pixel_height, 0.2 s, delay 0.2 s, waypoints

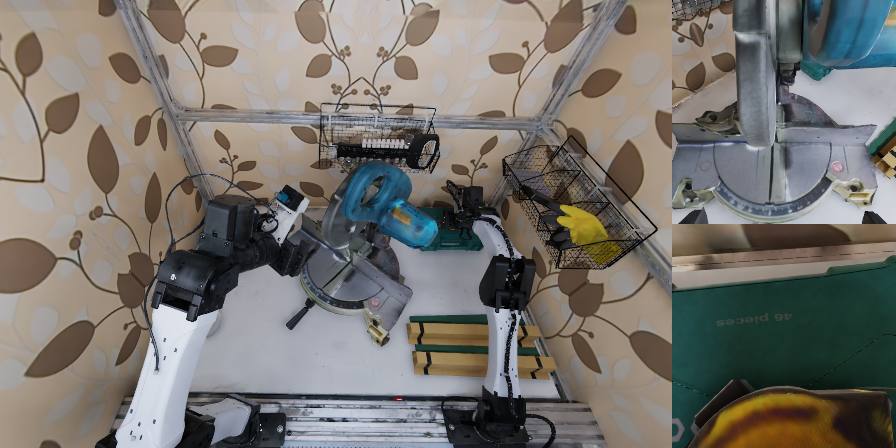R 459 838 732, 6 81 58, 100 -1 -10, 72. L -61 470 363, 57 52 64, 75 -1 -66, 72. Camera 909, 1 76 65, 100 -2 0

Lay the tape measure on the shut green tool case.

R453221077502500500478 L301238439500498500499
